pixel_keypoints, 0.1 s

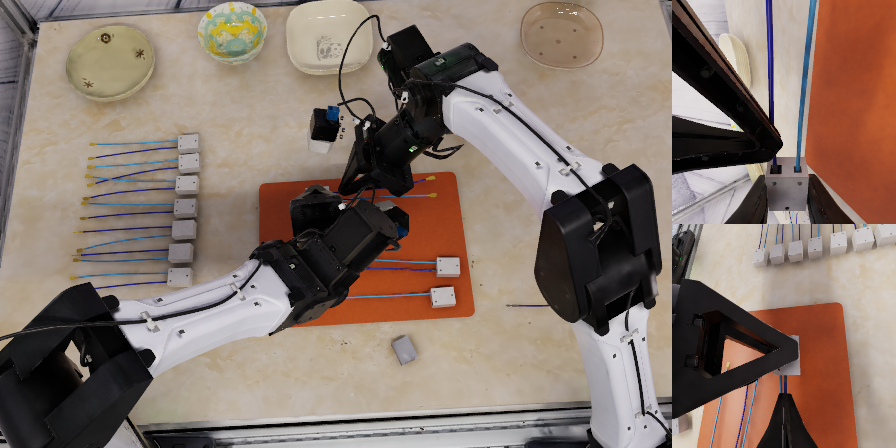R 17 -52 826, -62 51 60, -7 -80 60, 1. L -26 -32 833, -7 -55 83, 7 83 55, 24. Camera 853, -4 -37 -93

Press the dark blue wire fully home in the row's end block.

R567368497506451496504438492 L489541496490473488488455504
